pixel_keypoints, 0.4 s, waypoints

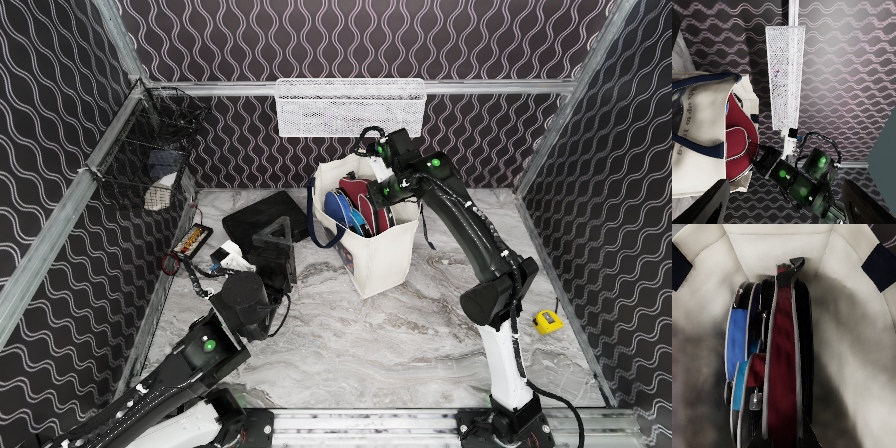R 104 -68 866, -25 11 96, 90 -33 27, 12. L -95 25 661, 21 -75 63, 0 -64 -77, 83. Camera 892, 0 -63 -77

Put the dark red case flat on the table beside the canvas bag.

R590395324547383325556382330 L429602500447494503453542497
